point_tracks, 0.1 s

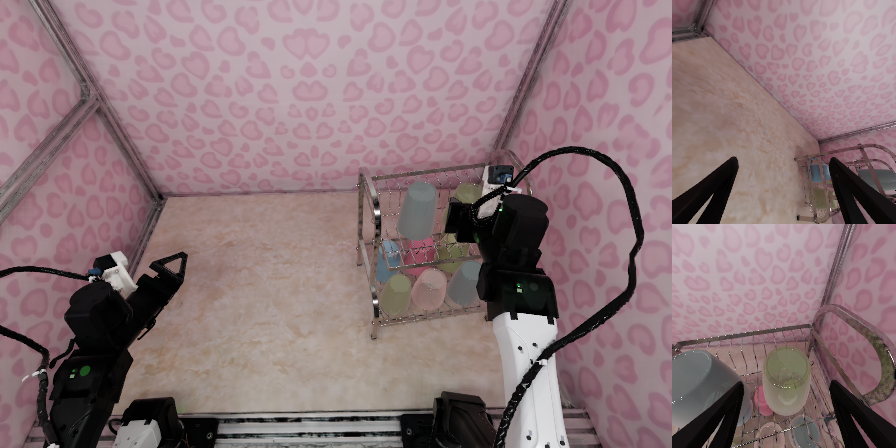R 275 -40 673, 8 -55 83, 100 4 -8, 87. L -342 96 723, 20 -56 81, 60 -58 -55, 93. Camera 875, -2 -64 -76
0: (494.6, 239.5, 0.574)
1: (448.4, 202.7, 0.677)
2: (504.2, 204.4, 0.669)
10: (135.9, 313.1, 0.626)
11: (183.4, 255.2, 0.692)
12: (165.3, 282.6, 0.754)

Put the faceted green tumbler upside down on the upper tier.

0: (500.8, 257.3, 0.544)
1: (451.0, 219.0, 0.652)
2: (509.4, 221.5, 0.644)
10: (136.0, 313.2, 0.626)
11: (183.5, 255.1, 0.691)
12: (165.2, 282.7, 0.754)
